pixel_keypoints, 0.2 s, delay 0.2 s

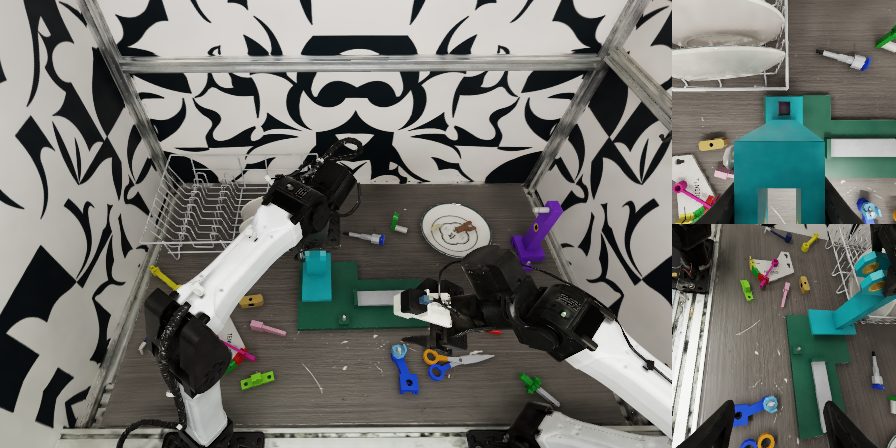R 129 167 667, -71 25 66, 8 -90 42, 64. L -45 32 803, -2 23 97, 100 -2 3, 46. Camera 887, 1 -63 -78

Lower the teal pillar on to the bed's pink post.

R638633500573677502573609498 L477509511491527509466526510
